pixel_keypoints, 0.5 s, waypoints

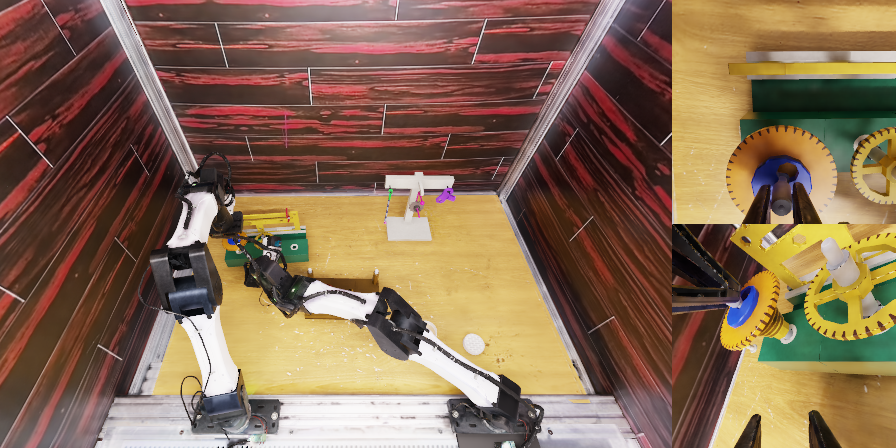R -249 124 933, -63 -25 74, 71 21 68, 30. L -312 33 952, 0 43 90, 100 -7 3, 11. Camera 885, -1 -63 -77

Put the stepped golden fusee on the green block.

R436586500408560496425564503 L385495505401519505394520505
